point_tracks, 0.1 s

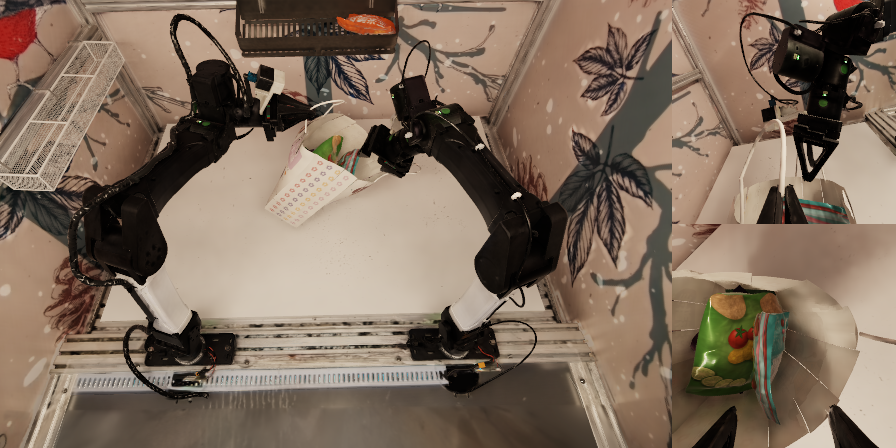R 85 -149 810, -44 9 89, 83 43 36, 64. L -55 -230 714, 100 -3 5, 5 95 -31, 4. Camera 855, -2 -52 -85
0: (404.1, 144.1, 0.702)
1: (357.9, 150.3, 0.795)
2: (386.6, 168.5, 0.825)
10: (249.7, 112.6, 0.709)
11: (309.1, 116.7, 0.711)
12: (308.8, 106.5, 0.718)

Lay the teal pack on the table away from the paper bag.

0: (405.1, 144.0, 0.701)
1: (358.8, 150.2, 0.793)
2: (387.4, 168.3, 0.823)
10: (249.7, 112.7, 0.709)
11: (309.1, 116.1, 0.711)
12: (308.9, 107.3, 0.718)
